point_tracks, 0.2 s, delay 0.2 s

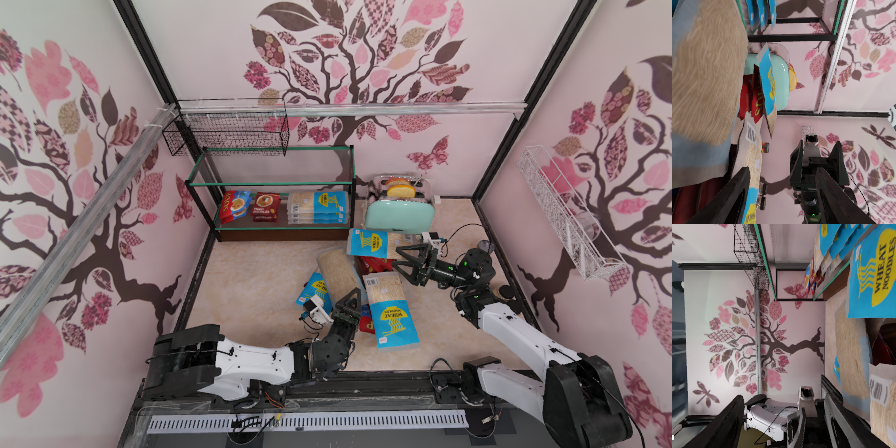R 170 92 732, -92 -29 25, 1 64 77, 67. L 52 199 724, 40 -67 63, 3 -67 -74, 54. Camera 883, -1 -64 -77
0: (444.3, 272.9, 0.702)
1: (401.8, 248.7, 0.699)
2: (396.3, 266.2, 0.766)
10: (337.6, 340.6, 0.649)
11: (356.4, 291.6, 0.697)
12: (354.2, 304.7, 0.752)

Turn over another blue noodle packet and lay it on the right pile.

0: (444.3, 272.9, 0.702)
1: (401.8, 248.9, 0.699)
2: (396.3, 266.0, 0.765)
10: (343.4, 349.9, 0.648)
11: (350.7, 297.0, 0.700)
12: (349.8, 309.7, 0.755)
